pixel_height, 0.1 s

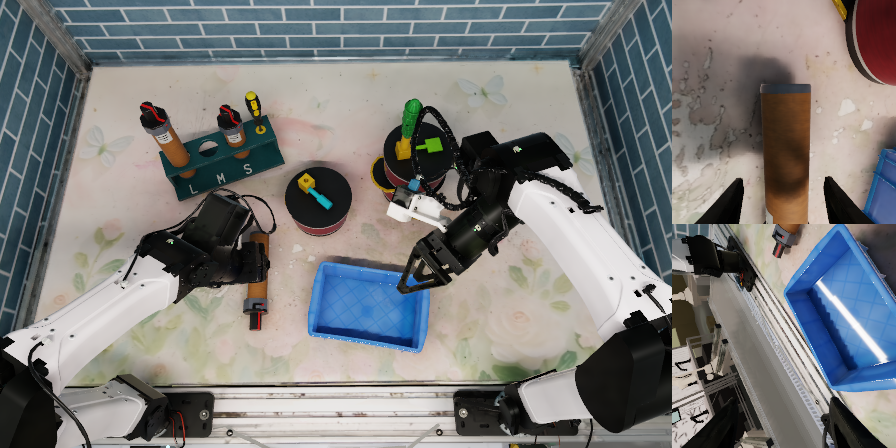R 106 649 172, -63 66 -42, 48 75 45, 63. L -163 796 238, 22 94 25, 97 -24 3, 59. Camera 845, -1 93 37, 100 1 0

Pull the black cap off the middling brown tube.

R415284198496500499501 L255265035501500500501
